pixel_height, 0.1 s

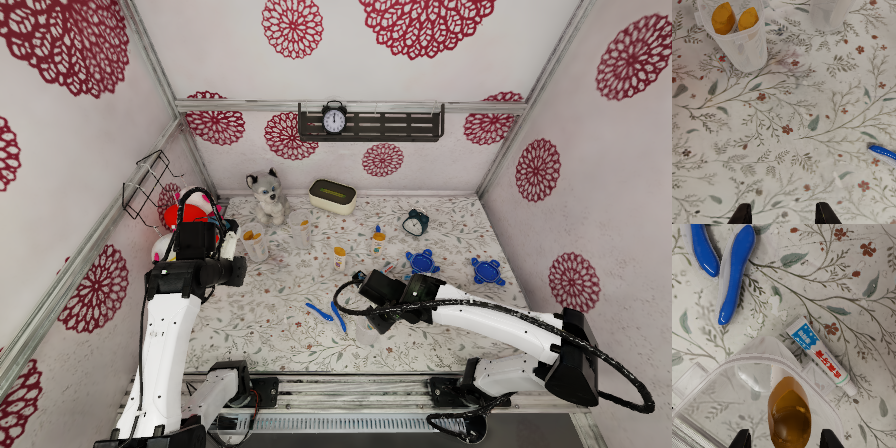R 112 732 295, -19 94 27, 75 -4 66, 31. L -250 618 370, 7 82 57, 99 0 -14, 31. Camera 879, 0 77 64, 100 0 0

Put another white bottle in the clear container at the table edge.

R379311168498498498499 L237268261500500500499
